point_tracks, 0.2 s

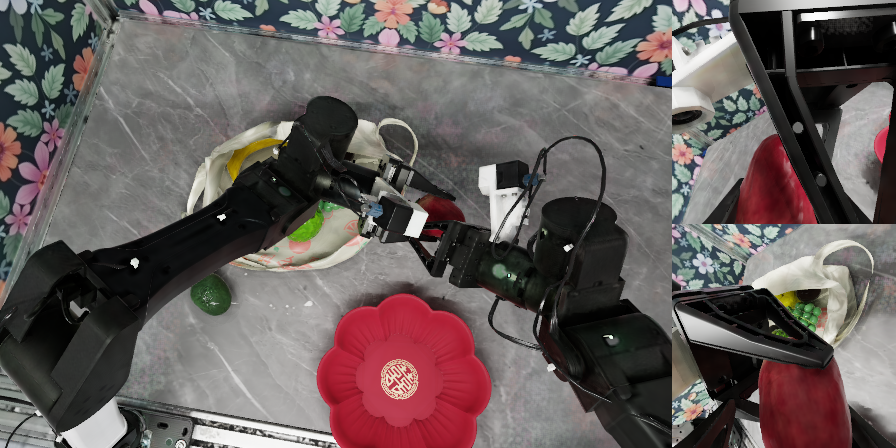R 121 13 551, -63 -35 69, 71 10 70, 76. L 129 -11 557, 94 32 9, -33 91 24, 54. Camera 732, -1 -29 -96
0: (516.6, 274.4, 0.468)
1: (408.1, 230.7, 0.518)
2: (449.9, 236.9, 0.584)
10: (348.5, 185.2, 0.546)
11: (424.8, 241.3, 0.566)
12: (446.8, 189.2, 0.549)

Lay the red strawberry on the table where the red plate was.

0: (517.1, 265.1, 0.466)
1: (422.5, 216.9, 0.532)
2: (446.8, 221.7, 0.568)
10: (350.2, 187.9, 0.539)
11: (433.0, 232.3, 0.552)
12: (443.4, 209.1, 0.544)
